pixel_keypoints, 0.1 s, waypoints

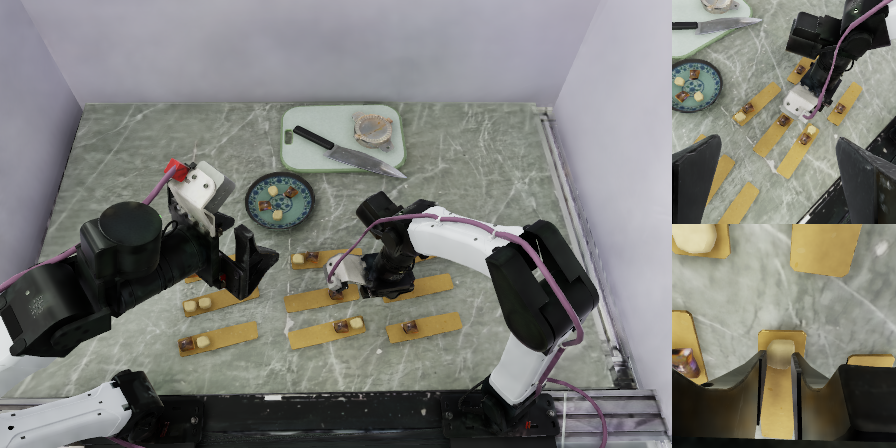R 103 129 1017, -25 57 78, -27 -82 51, 19. L -116 18 693, 65 -41 64, 75 50 -44, 88. Camera 955, 3 -52 -85

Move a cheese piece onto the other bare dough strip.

R575551500558619495548579505 L337584500441552500387490500
